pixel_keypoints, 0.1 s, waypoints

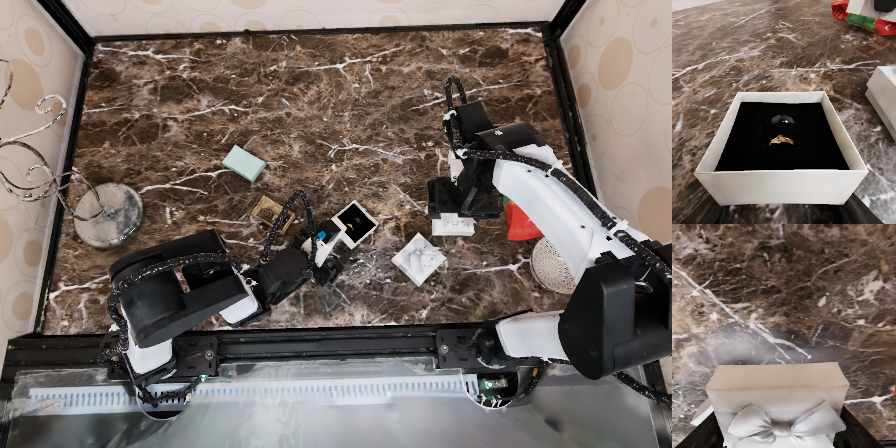R 221 -23 757, 2 31 95, 100 1 -2, 75. L 9 31 821, 68 -47 56, 67 70 -23, 68. Camera 811, -1 -30 -95

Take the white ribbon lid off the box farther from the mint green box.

R636444501592482501641482500 L462569504524552498486493506
